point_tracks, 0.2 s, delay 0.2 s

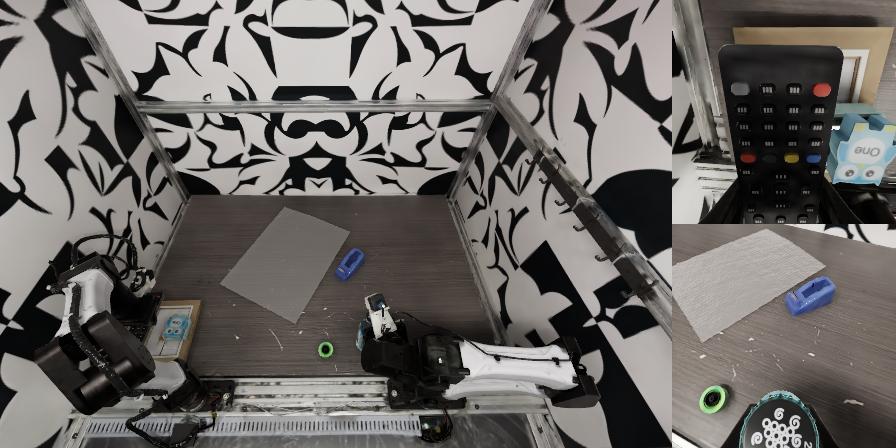R 88 251 722, -32 -19 93, 92 -29 26, 30. L -525 265 773, -6 66 75, 100 1 7, 47. Camera 887, 1 -63 -77
0: (394.5, 351.2, 0.610)
1: (361.6, 326.4, 0.715)
2: (379.3, 319.0, 0.728)
10: (120.7, 301.2, 0.684)
11: (155.8, 321.4, 0.776)
12: (130.0, 321.7, 0.771)

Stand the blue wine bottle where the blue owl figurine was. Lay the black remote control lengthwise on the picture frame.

0: (394.6, 351.3, 0.610)
1: (367.1, 324.1, 0.719)
2: (374.2, 321.1, 0.725)
10: (124.3, 306.4, 0.714)
11: (148.7, 324.8, 0.806)
12: (140.8, 325.0, 0.804)
